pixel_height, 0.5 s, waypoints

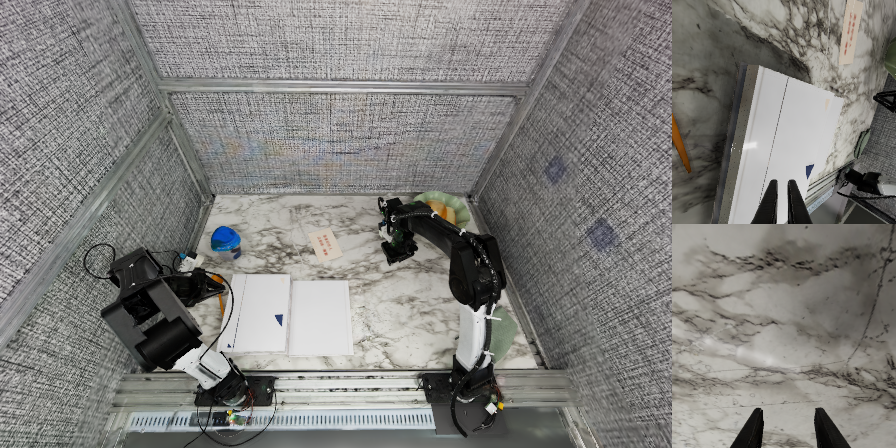R 213 805 515, 0 100 1, 93 0 38, 34. L -323 738 372, 64 70 31, 66 -71 25, 7. Camera 868, 1 77 64, 100 -2 0

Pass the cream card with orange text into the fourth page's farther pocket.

R395261063500500500501 L210303103485534543493
